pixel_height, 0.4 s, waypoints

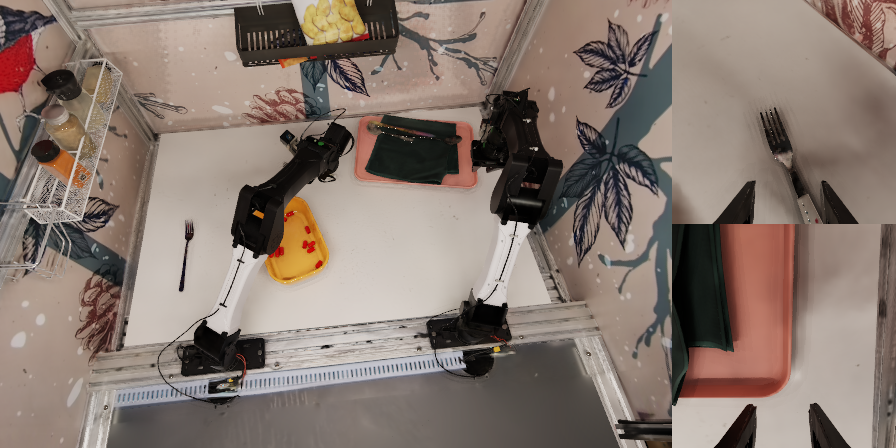R 403 873 649, 1 100 7, 100 -1 -10, 34. L -120 884 682, -45 72 53, 63 -17 76, 40. Camera 945, -2 88 48, 100 2 0

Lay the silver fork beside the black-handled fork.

R481169072500500500499 L307171011506499506501
